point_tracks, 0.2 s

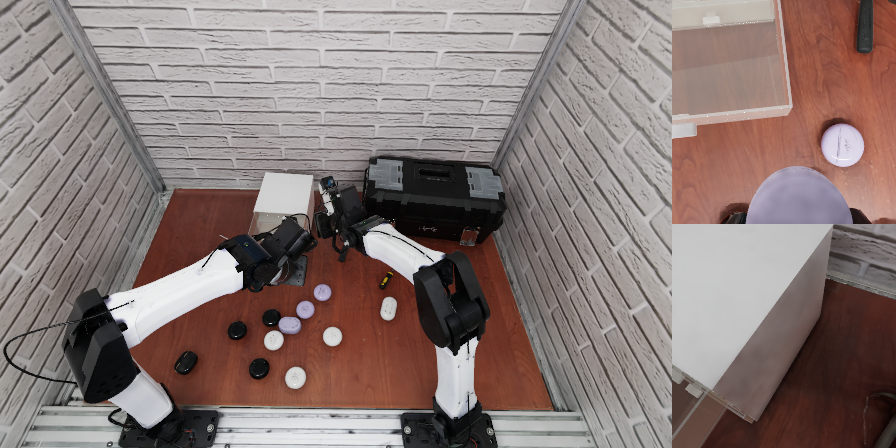R -27 -21 942, -39 -17 90, 89 -30 33, 50. L -109 109 822, 9 14 99, 99 11 -11, 42. Camera 884, 1 -63 -78
0: (344.0, 223.6, 0.833)
1: (314.8, 220.1, 0.930)
2: (337.4, 212.8, 0.953)
10: (278.2, 268.2, 0.703)
11: (303.4, 270.5, 0.818)
12: (278.5, 267.2, 0.825)

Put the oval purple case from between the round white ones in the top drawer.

0: (348.0, 235.1, 0.813)
1: (319.6, 229.3, 0.914)
2: (345.1, 223.0, 0.935)
10: (275.5, 248.3, 0.709)
11: (300.0, 253.1, 0.823)
12: (280.0, 249.9, 0.830)
